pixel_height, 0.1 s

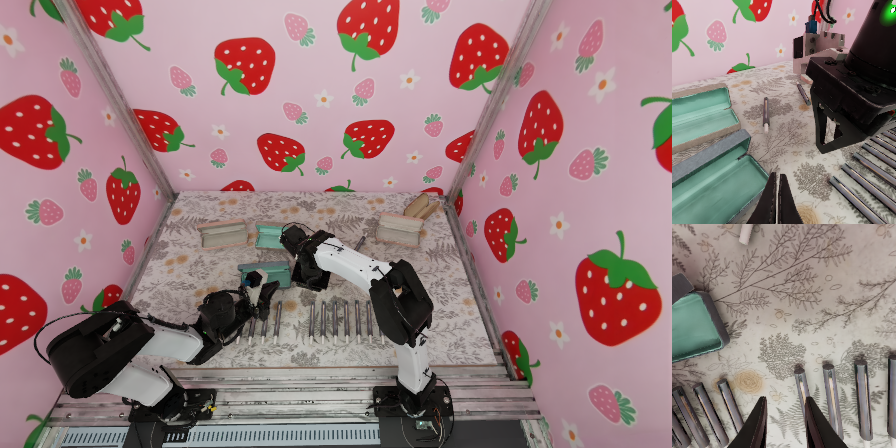R -54 807 441, -8 99 15, 98 11 -19, 29. L -154 778 421, 62 19 76, 78 0 -63, 3. Camera 893, 2 76 65, 100 -3 0

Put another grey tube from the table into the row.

R313273089503512500500 L275286116500500500501
